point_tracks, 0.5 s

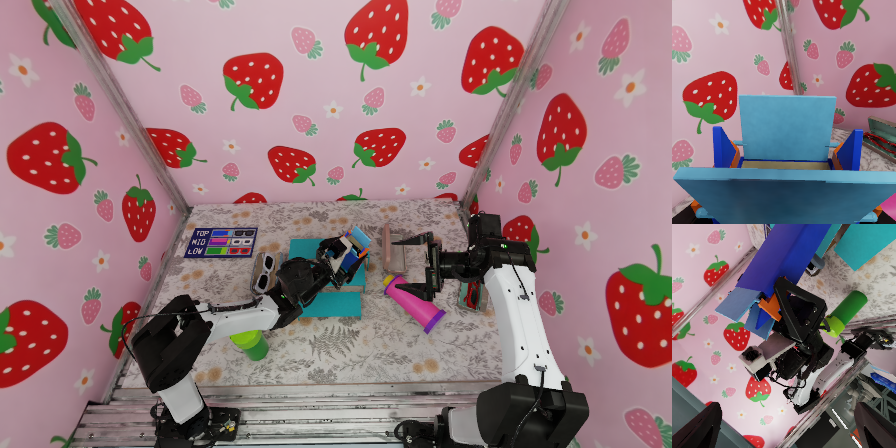R 144 92 665, -90 5 44, 8 99 6, 96. L 46 63 783, 73 -56 39, 67 68 -29, 72. Camera 900, -2 -65 -76
0: (457.3, 265.5, 0.612)
1: (398.1, 239.2, 0.661)
2: (401.5, 289.8, 0.668)
10: (319.4, 276.1, 0.736)
11: (365.7, 260.1, 0.769)
12: (341.8, 235.8, 0.796)

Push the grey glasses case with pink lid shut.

0: (445.4, 245.2, 0.689)
1: (394.1, 241.9, 0.741)
2: (398.2, 250.5, 0.763)
10: (323.1, 250.5, 0.760)
11: (339.2, 218.6, 0.839)
12: (321.2, 216.5, 0.843)
